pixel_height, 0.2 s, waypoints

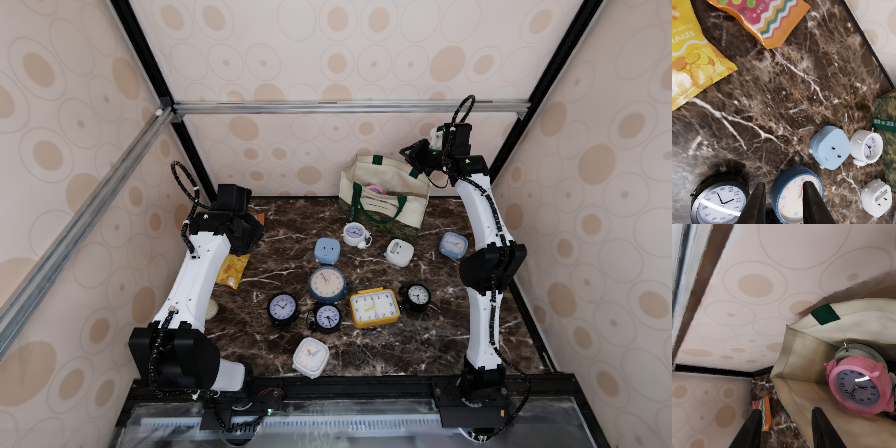R 228 539 731, -51 42 75, 63 78 -1, 33. L -229 642 476, 3 86 51, 67 -40 62, 23. Camera 882, 1 77 64, 100 -1 0

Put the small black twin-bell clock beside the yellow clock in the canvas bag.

R423163362481513503501 L254238240500500500501
